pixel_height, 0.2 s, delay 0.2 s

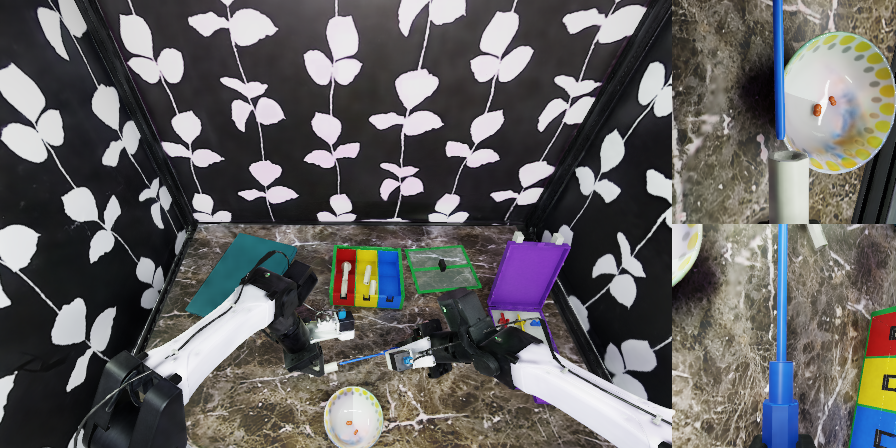R 135 710 312, -63 72 28, -19 -50 85, 14. L -47 696 268, 40 88 -24, 23 -35 -91, 15. Camera 836, -1 72 70, 100 1 0

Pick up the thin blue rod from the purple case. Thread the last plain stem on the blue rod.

R403349126500500500486 L319366138502500500485
